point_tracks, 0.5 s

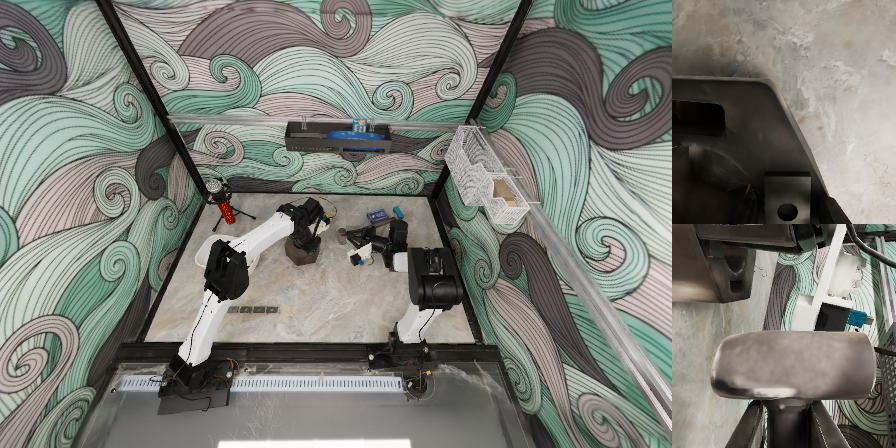R 52 43 905, -88 -25 41, -10 -73 -67, 20. L -98 92 952, 14 48 86, 73 54 -42, 34. Camera 882, 3 -63 -77
0: (381.3, 244.8, 0.856)
1: (350.6, 239.4, 0.918)
2: (349.9, 231.7, 0.891)
10: (302.9, 233.9, 0.848)
11: (315.6, 252.0, 0.941)
12: (306.0, 243.7, 0.963)

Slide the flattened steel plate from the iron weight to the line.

0: (381.3, 244.8, 0.856)
1: (350.4, 237.5, 0.911)
2: (350.0, 233.7, 0.898)
10: (302.9, 234.1, 0.849)
11: (313.6, 250.4, 0.946)
12: (307.8, 245.4, 0.960)
